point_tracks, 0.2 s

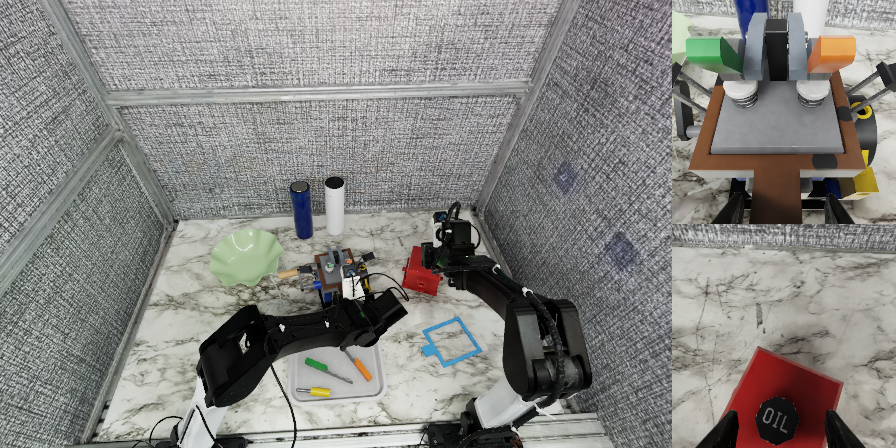R 278 75 939, -4 -10 99, 100 -7 4, 51. L 30 186 872, -19 -26 94, 97 -17 15, 46. Camera 885, -1 -68 -73
0: (448.5, 258.3, 0.819)
1: (420.2, 250.8, 0.937)
2: (444.4, 249.1, 0.940)
10: (358.6, 317.1, 0.759)
11: (358.9, 290.7, 0.877)
12: (335.0, 295.7, 0.867)

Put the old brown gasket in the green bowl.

0: (448.4, 258.4, 0.819)
1: (420.0, 250.9, 0.937)
2: (444.6, 249.1, 0.940)
10: (356.5, 316.0, 0.769)
11: (357.2, 291.0, 0.888)
12: (333.5, 296.0, 0.878)
